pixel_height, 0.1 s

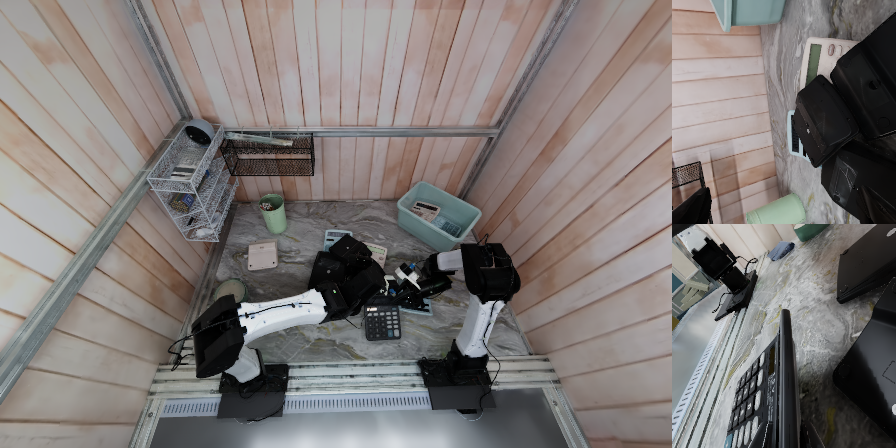R 199 827 338, -93 26 -25, -6 55 83, 15. L 81 693 390, 24 49 84, -8 87 -49, 86. Camera 893, 0 78 63, 100 0 0

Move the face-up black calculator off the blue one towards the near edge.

R393300066500500500485 L361267200499503501501
